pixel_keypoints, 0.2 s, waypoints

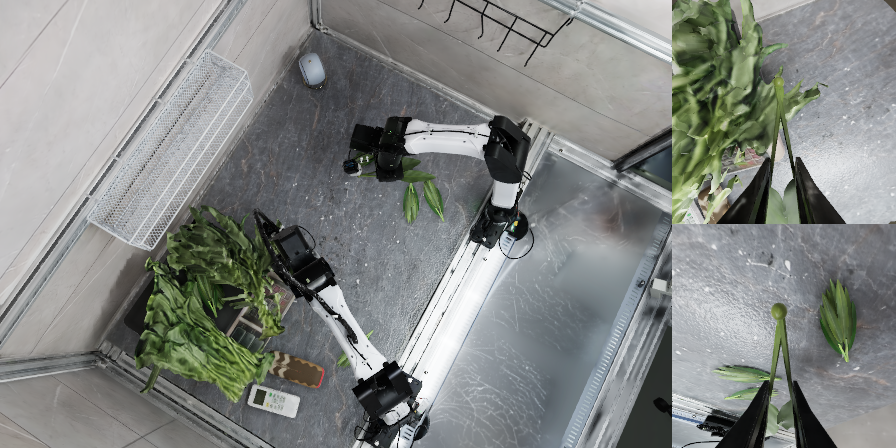R 138 -144 1290, 3 23 97, -11 -97 23, 25. L -120 79 1145, -35 -8 93, 73 -64 22, 26. Camera 1312, 0 -22 -98

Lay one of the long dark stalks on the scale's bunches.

R545421479540452482542433480 L434575430426545432412560433
